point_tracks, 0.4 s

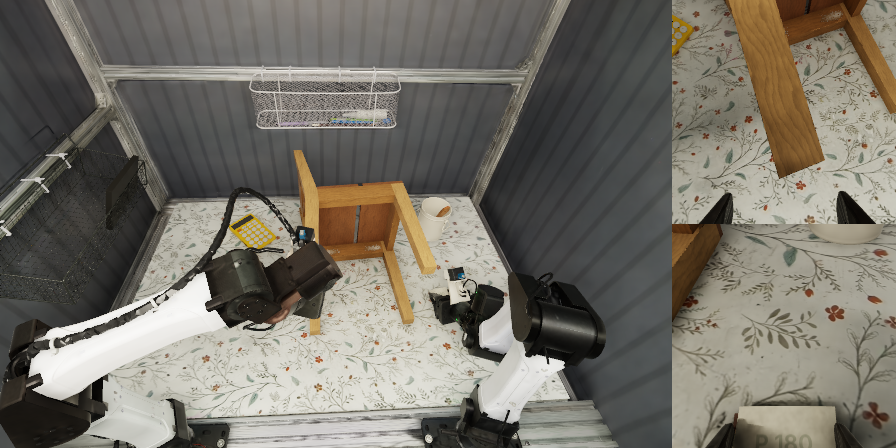R 301 201 901, -22 -26 94, 97 -16 18, 54. L -65 127 620, 13 10 99, 97 18 -14, 58. Camera 805, 2 -68 -73
0: (467.0, 316.9, 0.788)
1: (429.5, 297.2, 0.895)
2: (453.0, 291.9, 0.908)
10: (285.8, 296.4, 0.501)
11: (322.2, 292.9, 0.614)
12: (284.3, 284.5, 0.625)

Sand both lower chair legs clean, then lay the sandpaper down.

0: (467.2, 318.4, 0.788)
1: (431.2, 297.0, 0.896)
2: (453.9, 292.6, 0.907)
10: (260.5, 297.5, 0.486)
11: (312.2, 291.3, 0.589)
12: (277.0, 275.7, 0.611)
